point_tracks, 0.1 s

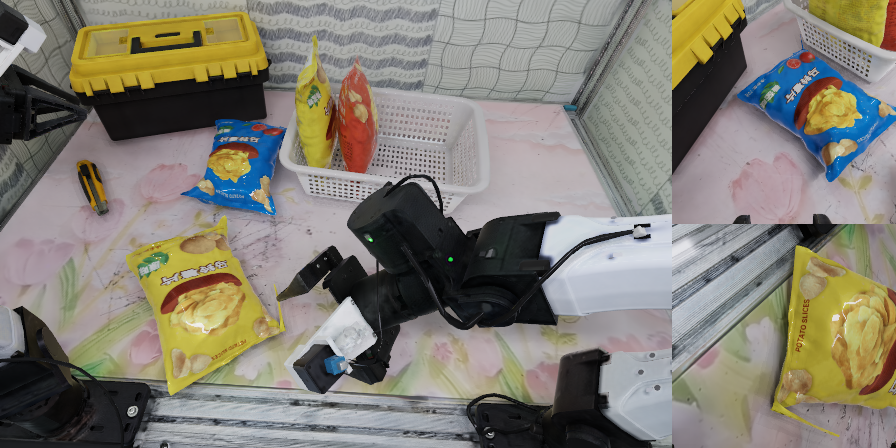R -30 123 476, -74 42 53, -54 -84 -9, 93. L -364 -160 551, 65 -11 76, 62 66 -43, 30. Camera 556, 2 -63 -77
0: (392.8, 295.2, 0.412)
1: (336.6, 366.3, 0.481)
2: (284.2, 288.8, 0.471)
10: (-48.5, 95.9, 0.461)
11: (77.4, 117.3, 0.540)
12: (65.2, 97.7, 0.562)

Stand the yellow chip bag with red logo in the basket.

0: (385.9, 288.0, 0.407)
1: (325.6, 356.4, 0.478)
2: (275.0, 277.3, 0.462)
10: (-39.2, 106.7, 0.470)
11: (84.1, 124.6, 0.542)
12: (74.1, 107.1, 0.568)
